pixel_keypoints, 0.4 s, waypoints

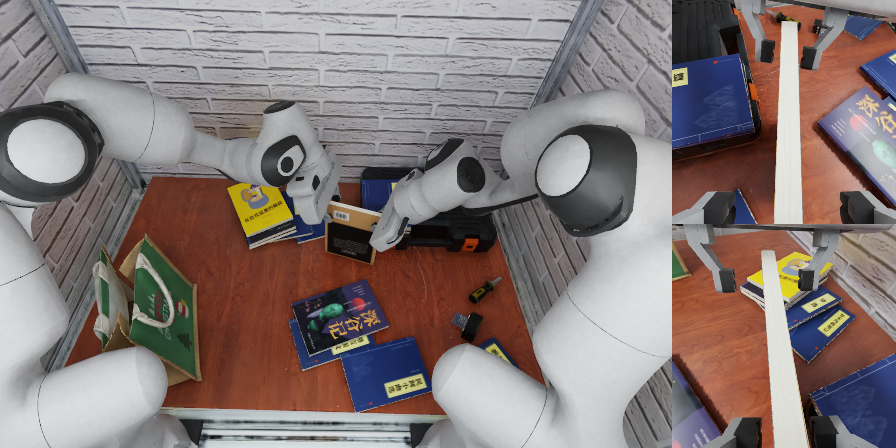R 104 -7 920, -52 30 80, 40 -74 54, 26. L -9 -42 933, 37 69 62, -28 72 -64, 58. Camera 891, 3 -63 -78

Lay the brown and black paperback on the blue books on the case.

R575471500540504502545487498 L482420497497492501505462496
